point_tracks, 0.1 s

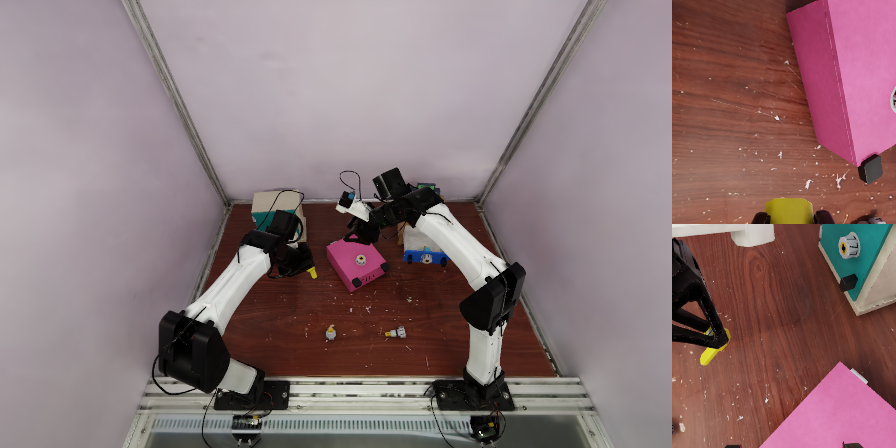R 38 22 772, -72 33 61, 25 -70 67, 43. L -86 127 813, 38 33 87, 87 -44 -21, 21. Camera 873, -2 -64 -77
0: (383.2, 217.3, 0.698)
1: (346.5, 239.7, 0.751)
2: (351.4, 224.1, 0.793)
10: (286.8, 256.9, 0.709)
11: (313.5, 263.0, 0.808)
12: (302.1, 268.5, 0.817)

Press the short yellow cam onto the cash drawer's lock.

0: (379.6, 210.7, 0.717)
1: (338.2, 228.4, 0.744)
2: (345.1, 220.3, 0.799)
10: (282.0, 235.4, 0.689)
11: (310.0, 233.7, 0.792)
12: (304.6, 235.9, 0.801)
